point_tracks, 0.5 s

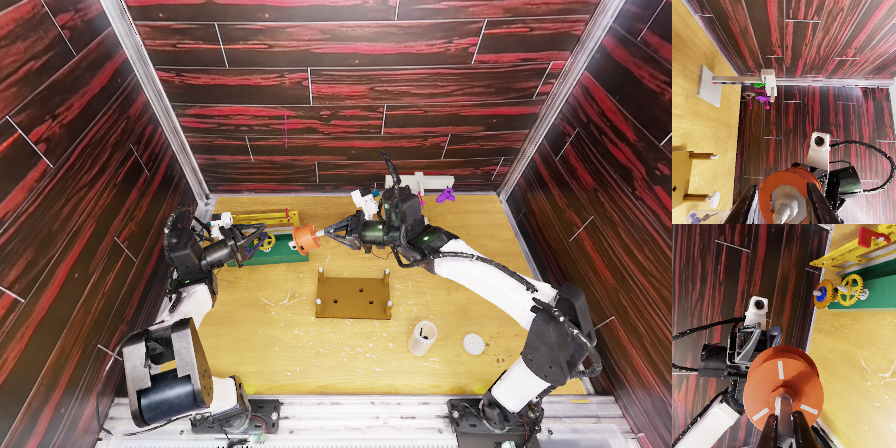R -12 19 739, -91 -1 41, 36 44 82, 11. L -184 20 785, 81 -45 38, -1 -65 -76, 27. Camera 885, -1 -63 -77
0: (380.5, 233.0, 0.690)
1: (328.2, 229.1, 0.726)
2: (333.2, 234.7, 0.752)
10: (216.0, 255.4, 0.740)
11: (260.2, 225.7, 0.768)
12: (263.6, 237.7, 0.803)

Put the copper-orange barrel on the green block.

0: (370.1, 228.0, 0.761)
1: (321.8, 220.5, 0.781)
2: (323.1, 225.2, 0.797)
10: (217.1, 253.5, 0.740)
11: (260.4, 222.6, 0.767)
12: (264.0, 234.5, 0.804)
